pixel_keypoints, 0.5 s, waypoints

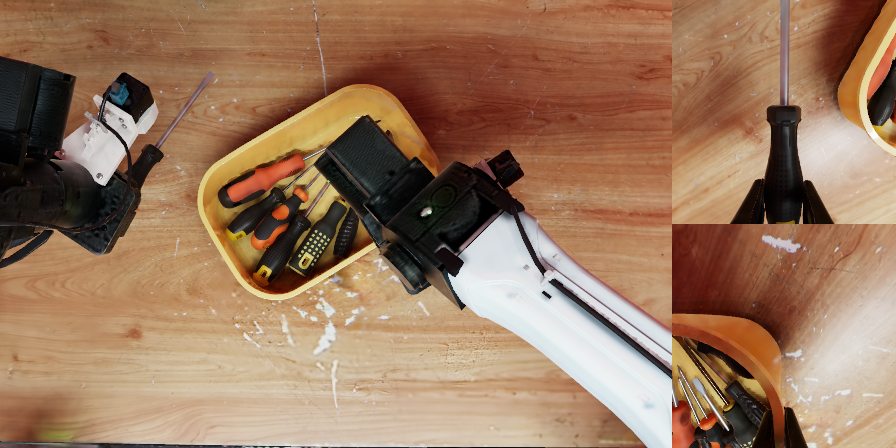R 68 4 707, -2 -1 100, 52 85 2, 5. L -218 -30 680, 16 -4 99, 85 52 -11, 26. Camera 757, 0 -17 -99

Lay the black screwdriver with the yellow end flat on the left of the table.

R583513502564498502573522502 L149473525227465525209457519
